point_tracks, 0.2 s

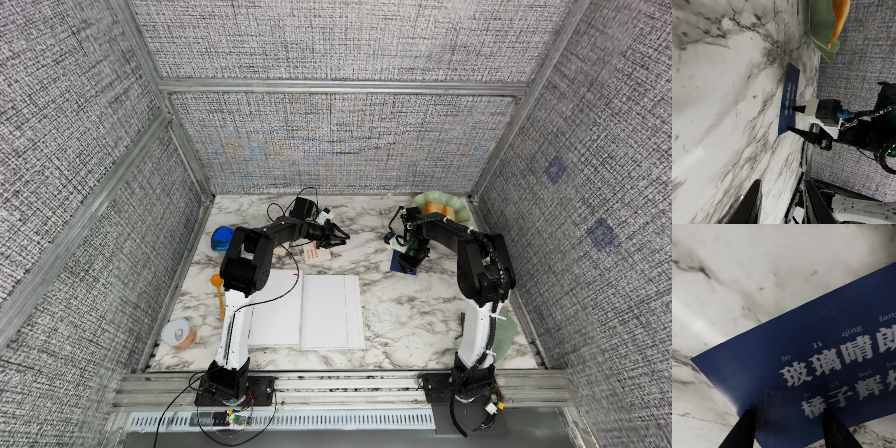R 259 150 993, -2 62 78, 67 -57 47, 44. L 30 55 979, 91 24 32, 40 -59 -70, 28. Camera 868, 2 -64 -77
0: (416.8, 247.4, 0.899)
1: (403.6, 272.1, 0.978)
2: (413.4, 260.5, 1.008)
10: (312.4, 231.6, 0.940)
11: (347.5, 235.8, 0.962)
12: (341.7, 243.4, 0.995)

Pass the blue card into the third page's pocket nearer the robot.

0: (415.5, 251.1, 0.900)
1: (403.4, 277.0, 0.973)
2: (412.1, 264.6, 1.007)
10: (312.4, 231.5, 0.940)
11: (347.5, 235.8, 0.962)
12: (341.7, 243.2, 0.995)
